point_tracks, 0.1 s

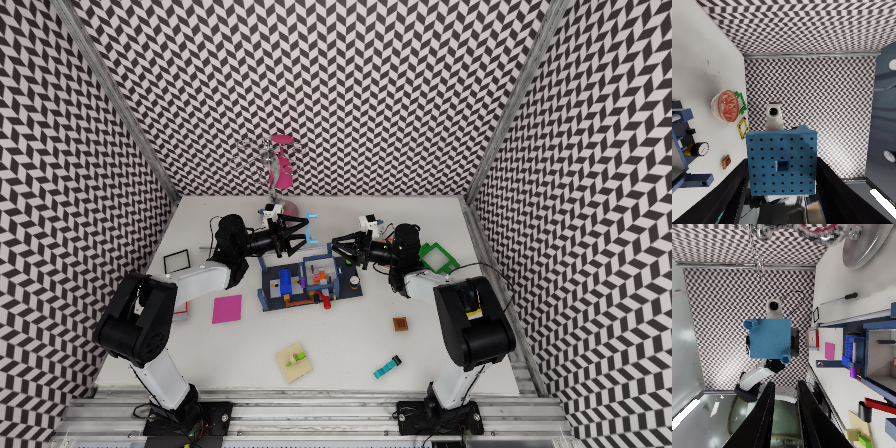R 2 55 813, -97 -17 16, 2 62 78, 25. L -82 17 817, 95 -25 19, -1 -62 -78, 64. Camera 880, -1 -63 -77
0: (381.9, 253.0, 0.794)
1: (336.7, 239.9, 0.796)
2: (337.0, 249.5, 0.831)
10: (260.3, 242.4, 0.795)
11: (303.6, 220.5, 0.784)
12: (306.5, 239.6, 0.850)

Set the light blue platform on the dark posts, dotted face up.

0: (382.4, 253.0, 0.794)
1: (337.1, 239.8, 0.796)
2: (337.4, 249.6, 0.831)
10: (260.3, 242.4, 0.795)
11: (303.8, 221.8, 0.788)
12: (306.3, 238.5, 0.846)
